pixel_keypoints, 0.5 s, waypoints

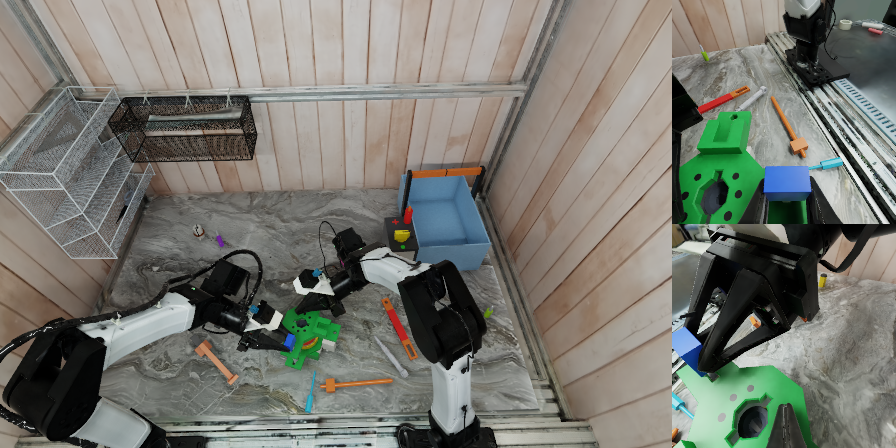R -81 198 847, -84 53 10, -38 -71 59, 0. L -106 252 786, 88 46 11, -31 75 -59, 26. Camera 903, -3 -63 -78

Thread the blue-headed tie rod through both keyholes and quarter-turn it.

R510591507469637514467626514 L396653487450683511452670493
